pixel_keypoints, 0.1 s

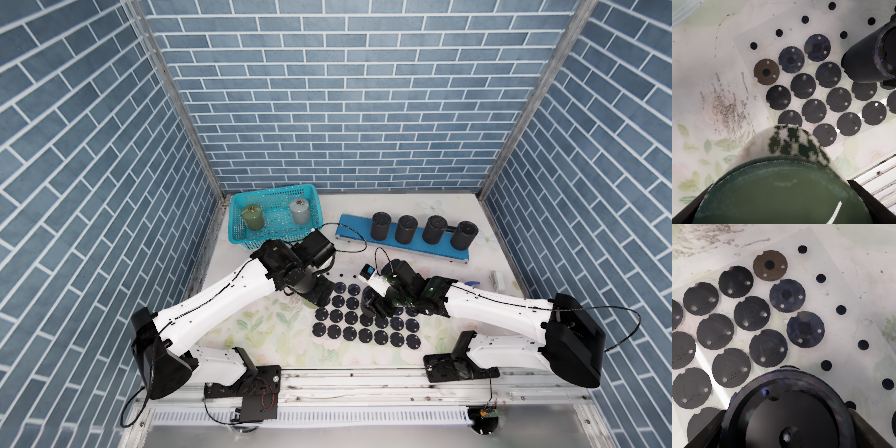R 116 223 837, -48 25 84, 57 -64 51, 69. L -62 172 739, 16 39 91, 85 41 -33, 78. Camera 883, -1 -63 -78

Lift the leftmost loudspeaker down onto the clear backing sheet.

R564607500531624503544594497 L465581500490607503465584498
